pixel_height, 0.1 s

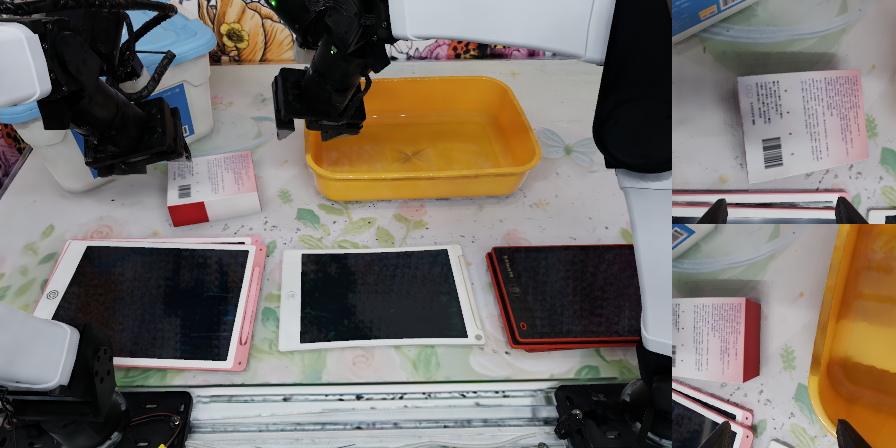R -47 410 533, -34 88 33, 93 27 25, 60. L -233 425 494, 15 88 45, 97 -21 10, 61. Camera 547, -1 75 67, 100 1 0

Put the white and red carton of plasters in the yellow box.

R287133123501496496499 L156150122505502499499
